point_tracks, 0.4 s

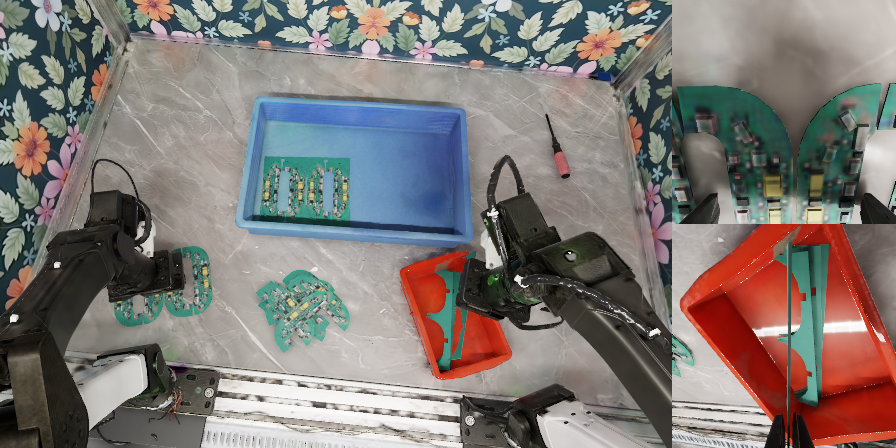R 206 120 708, -24 33 91, 93 34 13, 2. L -324 109 825, 0 32 95, 98 -18 6, 80. Camera 824, 2 -38 -92
0: (513.3, 285.1, 0.599)
1: (461.2, 298.6, 0.707)
2: (473.6, 302.9, 0.710)
10: (130.5, 268.9, 0.711)
11: (186.2, 278.5, 0.828)
12: (131.4, 288.6, 0.822)

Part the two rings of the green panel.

0: (513.4, 285.2, 0.599)
1: (461.8, 298.7, 0.707)
2: (473.2, 302.7, 0.709)
10: (112.9, 245.2, 0.697)
11: (161.0, 260.5, 0.813)
12: (125.3, 270.9, 0.805)
